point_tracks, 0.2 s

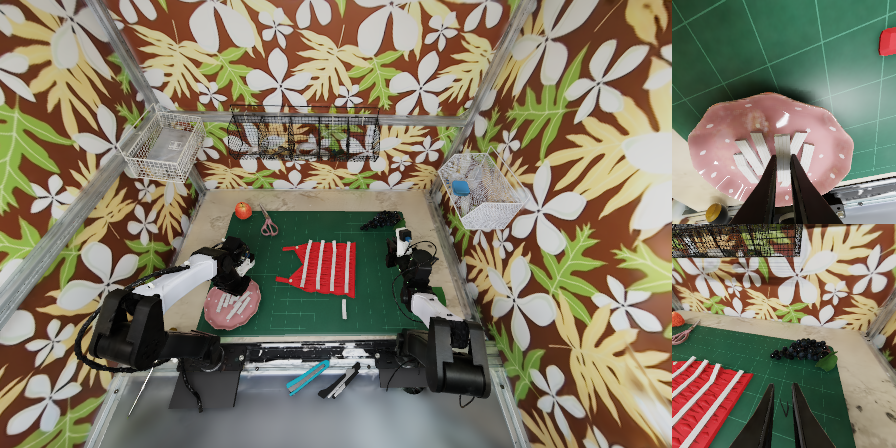R 198 61 863, -26 -63 73, 97 -19 17, 20. L -341 238 850, -4 60 80, 94 28 -17, 12. Camera 880, 2 -60 -80
0: (406.9, 266.3, 0.776)
1: (386.0, 242.0, 0.860)
2: (396.2, 239.7, 0.867)
10: (228.7, 277.0, 0.753)
11: (243.5, 292.6, 0.847)
12: (235.6, 289.7, 0.852)

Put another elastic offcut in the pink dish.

0: (406.9, 266.3, 0.776)
1: (386.0, 242.0, 0.860)
2: (396.1, 239.8, 0.867)
10: (226.6, 278.5, 0.759)
11: (240.7, 293.0, 0.855)
12: (235.8, 291.1, 0.858)
